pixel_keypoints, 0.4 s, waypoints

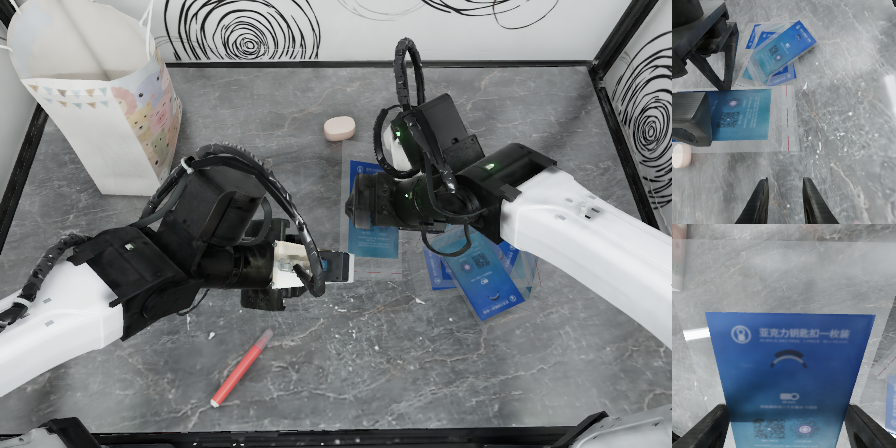R 59 -20 658, -41 9 91, 91 6 40, 79. L -27 54 595, 67 10 73, -4 99 -10, 24. Camera 721, 1 -47 -88

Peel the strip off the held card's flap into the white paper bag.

R592462502515476507568483497 L406559515482589511484542511
